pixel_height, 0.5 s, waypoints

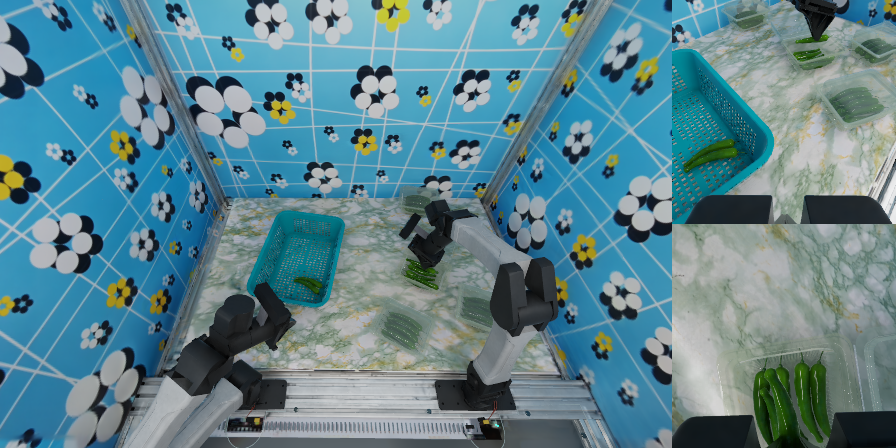R 292 786 476, -25 95 17, 58 1 82, 13. L -119 701 255, 66 52 54, 63 1 -77, 0. Camera 875, -1 77 64, 100 1 0

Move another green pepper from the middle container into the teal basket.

R367253159515484526495 L292324174
